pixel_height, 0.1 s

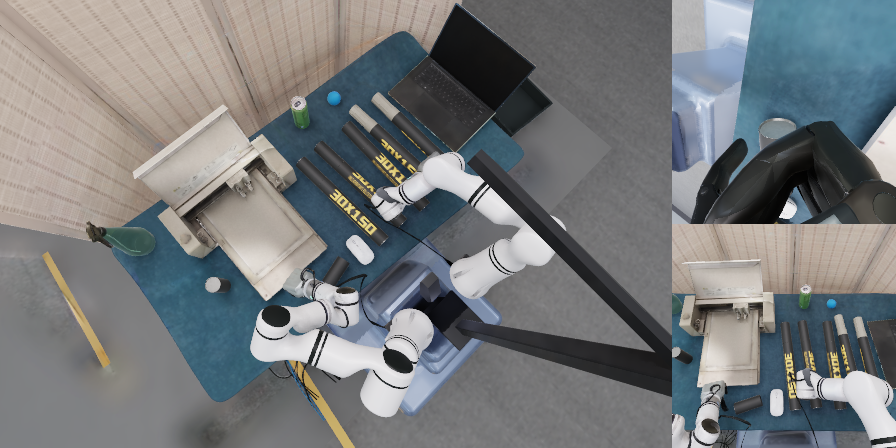R 301 1171 434, -28 88 38, 72 -7 69, 63, tips -28 87 125, -37 140 139, -36 83 85, -46 84 66, -63 80 59. L -76 1176 37, 44 89 -8, -76 42 49, 69, tips 8 83 128, 21 142 144, 23 80 81, 36 84 68, 53 80 60. Camera 1258, 0 98 20, 100 0 0

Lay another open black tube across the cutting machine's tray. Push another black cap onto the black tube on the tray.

R424168084500500500507t500501499i500500500m500500500 L313286082500500500499t500501500i500500500
